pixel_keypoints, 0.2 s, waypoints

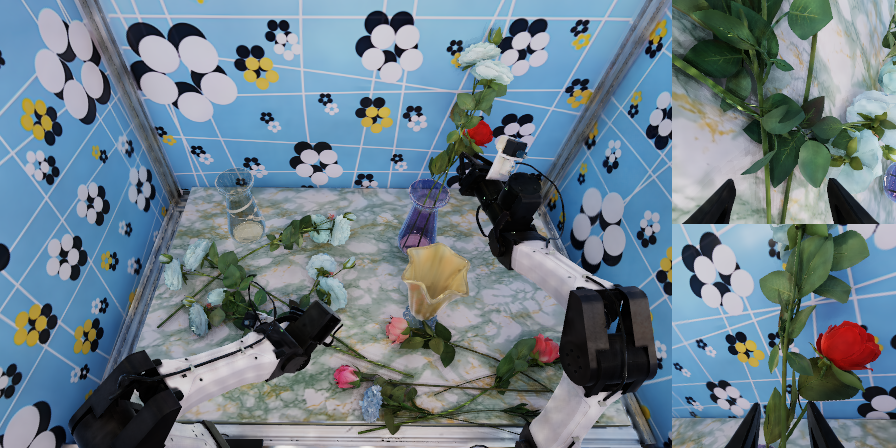R 303 -148 869, -22 -79 57, 91 4 40, 33. L -87 238 869, -7 4 100, 37 -93 6, 65. Camera 888, 0 -64 -77

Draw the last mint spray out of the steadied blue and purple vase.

R657462500623401498643404502 L462675469476615472453683475
